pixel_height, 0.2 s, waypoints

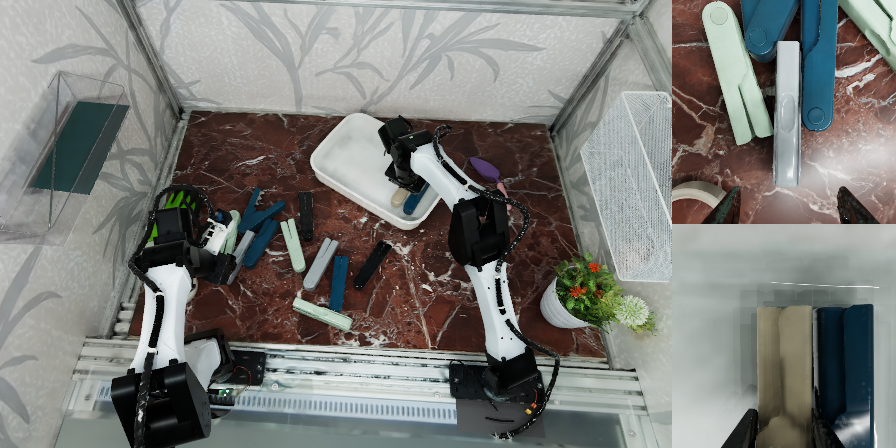R 205 918 621, 20 94 28, 81 0 -58, 30. L -256 854 361, 16 91 39, 93 0 -37, 60. Camera 950, 1 88 47, 100 -1 0

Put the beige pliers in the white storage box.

R407182034500500500488 L221262096500500500499
